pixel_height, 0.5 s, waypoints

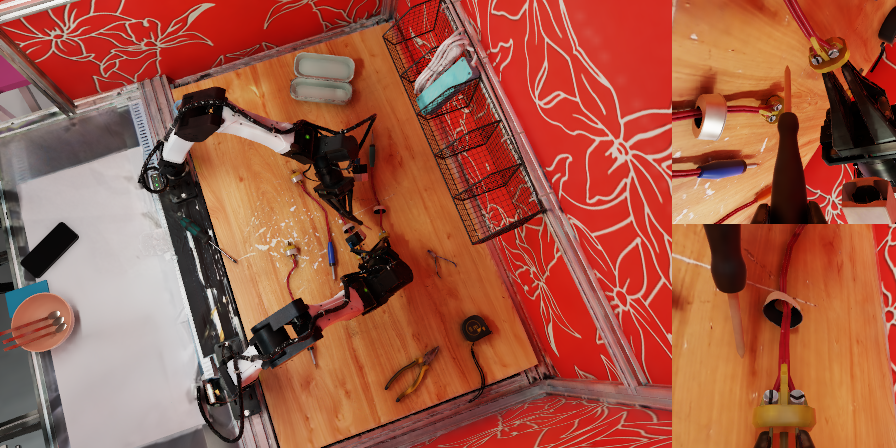R 134 1344 307, 17 55 82, 68 -67 30, 14. L 33 1297 381, 39 58 -71, 61 -74 -28, 18. Camera 1400, 1 97 26, 100 -1 0

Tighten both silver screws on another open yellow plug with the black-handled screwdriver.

R384243056500501500493 L353211124464470507487
